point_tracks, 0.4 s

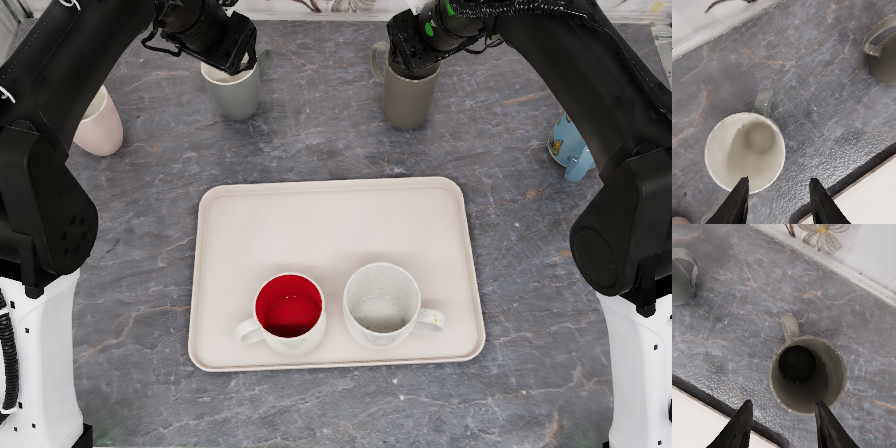R 98 -230 718, -25 -3 97, 86 -47 21, 44. L -134 -226 735, 25 7 97, 85 46 -25, 43. Camera 714, -1 -44 -90
0: (453.7, 16.5, 0.602)
1: (390.8, 57.4, 0.711)
2: (431.5, 37.7, 0.725)
10: (190.0, 15.7, 0.619)
11: (254.7, 63.8, 0.727)
12: (216.2, 45.7, 0.743)

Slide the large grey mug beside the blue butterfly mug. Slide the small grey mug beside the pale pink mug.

0: (443.9, 17.9, 0.606)
1: (381.7, 57.0, 0.715)
2: (421.5, 37.6, 0.729)
10: (190.0, 15.6, 0.619)
11: (254.4, 63.6, 0.727)
12: (216.5, 45.7, 0.743)
